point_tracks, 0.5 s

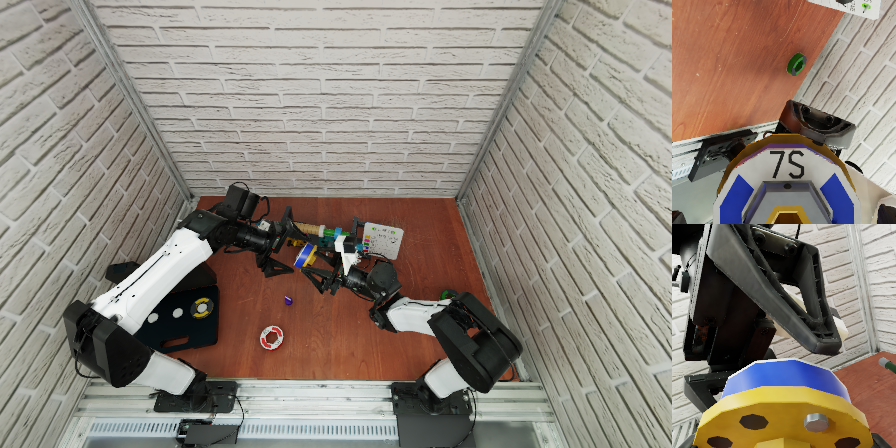R -60 92 718, -92 -39 7, 29 -53 79, 76. L -97 76 712, 81 34 48, 50 -83 -25, 92. Camera 881, 0 -63 -78
0: (355.8, 279.6, 0.709)
1: (305.0, 273.0, 0.680)
2: (318.6, 249.0, 0.756)
10: (252.1, 239.0, 0.654)
11: (308.1, 235.9, 0.698)
12: (287.2, 271.8, 0.726)

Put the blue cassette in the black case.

0: (355.8, 279.6, 0.709)
1: (305.5, 272.0, 0.683)
2: (318.2, 249.8, 0.754)
10: (255.2, 239.2, 0.659)
11: (310.7, 235.4, 0.703)
12: (290.1, 271.5, 0.731)
